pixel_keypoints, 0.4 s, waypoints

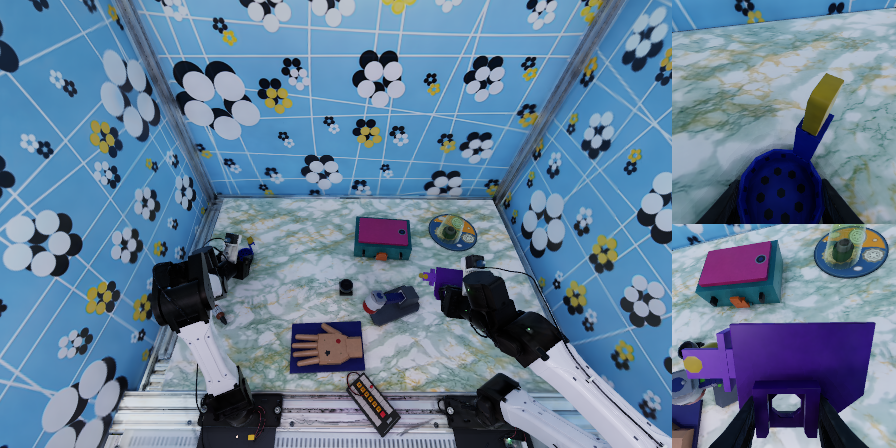R 291 175 764, -11 -12 99, 98 15 12, 44. L -317 111 1031, 24 -32 92, 96 20 -18, 55. Camera 883, 0 -64 -77

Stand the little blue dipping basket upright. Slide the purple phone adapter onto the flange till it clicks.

R632636476587597460607589470 L387573498418551498394543498
